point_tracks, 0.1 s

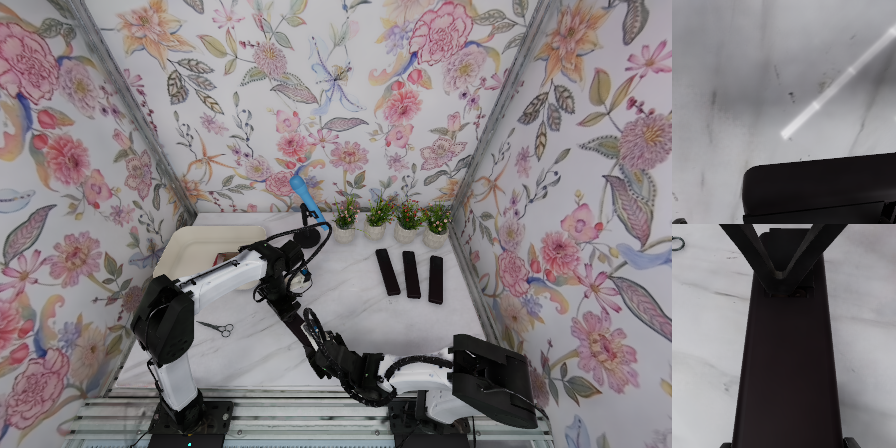R -65 336 765, -59 -6 81, 71 -52 48, 47. L -165 258 818, 3 75 66, 69 47 -56, 83. Camera 870, 0 -68 -73
0: (338.1, 362.5, 0.668)
1: (303.9, 351.1, 0.749)
2: (321.6, 333.9, 0.781)
10: (274.6, 285.2, 0.739)
11: (291.7, 320.2, 0.790)
12: (272.2, 298.5, 0.847)

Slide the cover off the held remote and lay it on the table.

0: (338.2, 362.2, 0.668)
1: (310.4, 344.7, 0.760)
2: (315.9, 339.3, 0.770)
10: (273.2, 285.5, 0.743)
11: (289.3, 320.2, 0.795)
12: (269.8, 298.6, 0.850)
